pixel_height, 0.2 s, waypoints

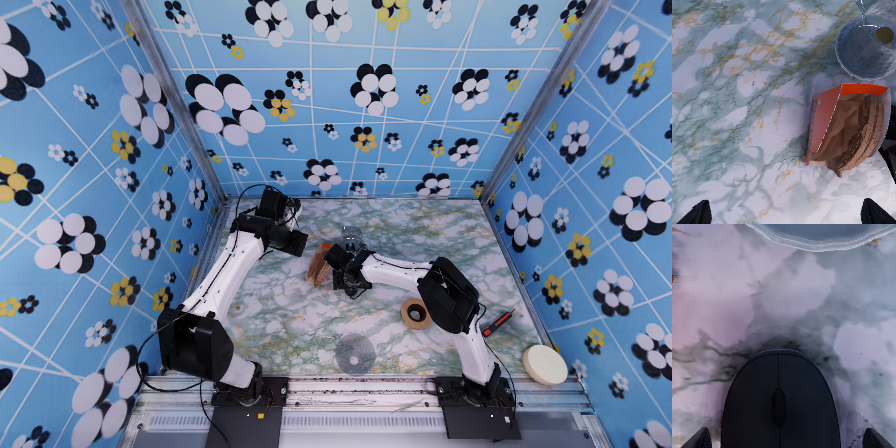R 51 874 442, -1 94 34, 100 -1 5, 77. L -136 678 475, 18 87 46, 94 0 -35, 80. Camera 895, 0 78 62, 100 0 0

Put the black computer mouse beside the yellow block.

R352278047499500500501 L295234217500500500501
